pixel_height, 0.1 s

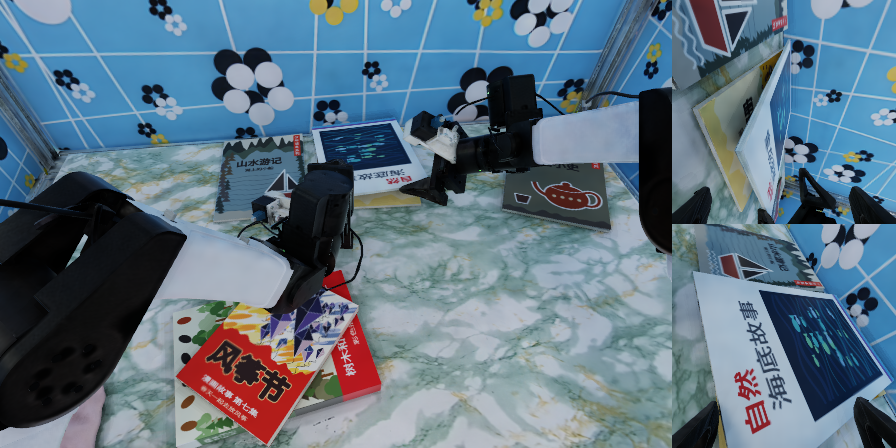R 118 475 544, -78 49 39, 23 -37 90, 93. L -12 462 469, 15 31 94, 1 -95 31, 93. Camera 542, -2 76 65, 100 3 0

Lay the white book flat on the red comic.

R418148090510505498500 L339187070502499498500
